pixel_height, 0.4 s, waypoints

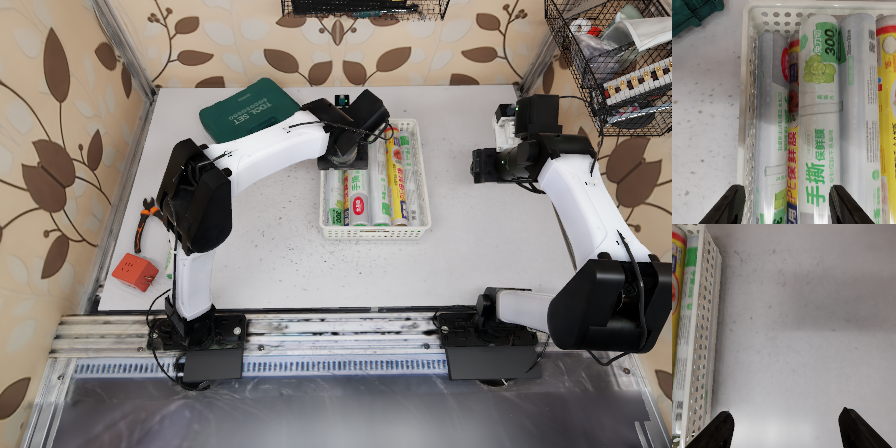R 327 659 496, -1 86 52, 100 0 2, 70. L 16 680 543, 4 87 50, 100 -4 -1, 57. Camera 839, 0 88 48, 100 0 0

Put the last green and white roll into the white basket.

R491170180500500500501 L282176133494500506500
